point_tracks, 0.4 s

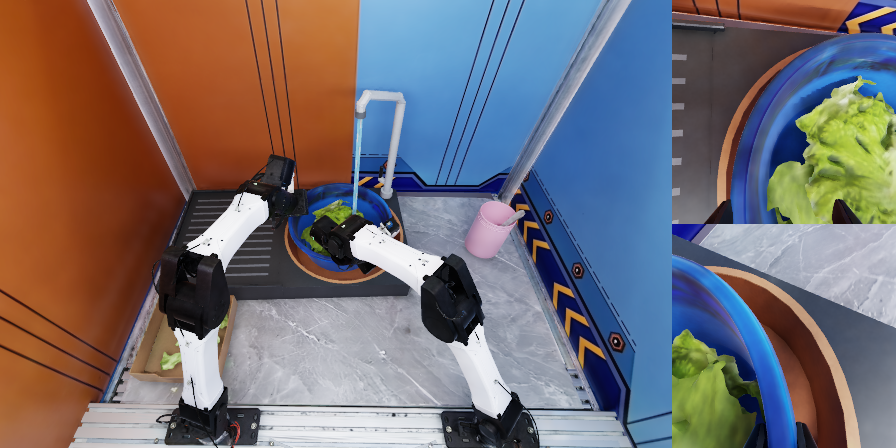R 107 73 897, 49 5 87, 56 75 -35, 16. L -114 -50 922, 18 5 98, 98 -11 -18, 53. Camera 860, 0 -65 -76
0: (356.0, 251.7, 0.792)
1: (370.9, 245.5, 0.903)
2: (378.7, 255.6, 0.891)
10: (281.2, 201.8, 0.805)
11: (308.3, 205.1, 0.916)
12: (283.6, 208.1, 0.929)

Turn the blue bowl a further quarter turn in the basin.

0: (356.8, 252.2, 0.792)
1: (367.6, 241.1, 0.910)
2: (384.0, 261.6, 0.883)
